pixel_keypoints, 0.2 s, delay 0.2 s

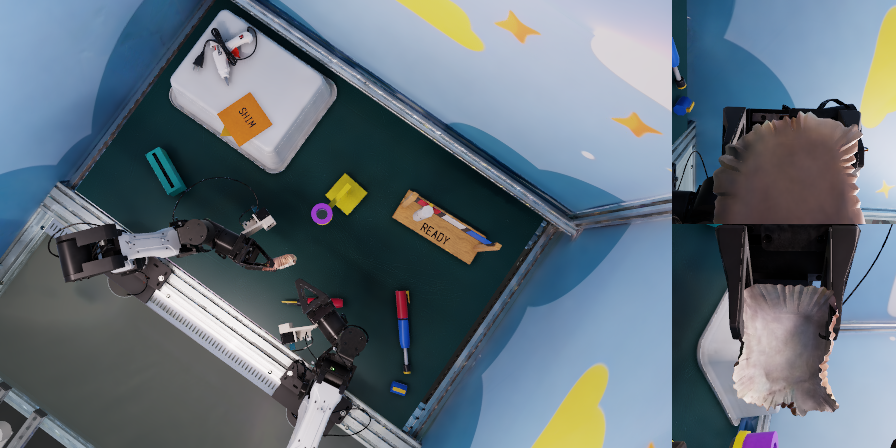R -79 147 1243, -61 -77 17, -2 -20 -98, 88. L -155 98 1258, 89 45 -9, 0 -21 -98, 57. Camera 1471, 0 -7 -100

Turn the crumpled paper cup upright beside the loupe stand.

R491642504462585502458578508 L392527500433558503437565498
